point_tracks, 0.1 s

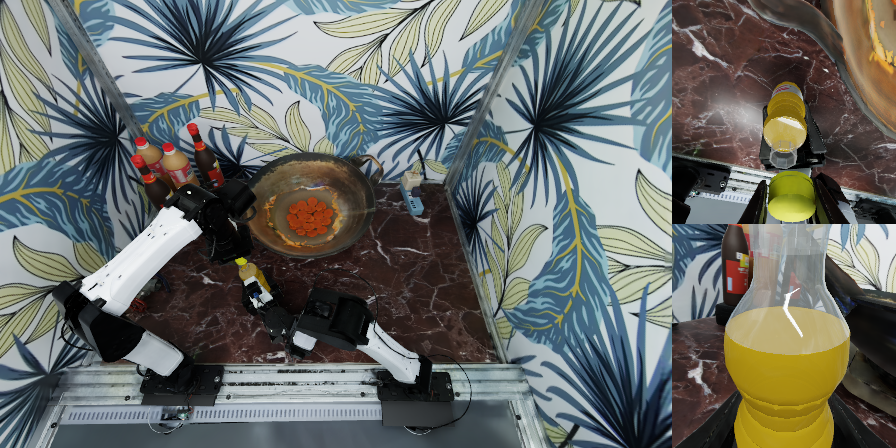R -240 162 878, -51 -73 46, 86 -48 20, 58. L -243 87 759, 4 52 86, 93 -33 16, 30. Camera 902, 4 -59 -81
0: (271.2, 314.3, 0.822)
1: (242.3, 285.9, 0.870)
2: (266.5, 272.2, 0.886)
10: (223.8, 235.3, 0.656)
11: (250.3, 254.7, 0.763)
12: (230.9, 261.6, 0.755)

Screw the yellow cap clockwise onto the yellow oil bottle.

0: (271.0, 313.8, 0.820)
1: (248.2, 281.3, 0.869)
2: (259.9, 274.9, 0.877)
10: (226.0, 242.7, 0.676)
11: (245.4, 262.5, 0.781)
12: (237.9, 265.1, 0.778)
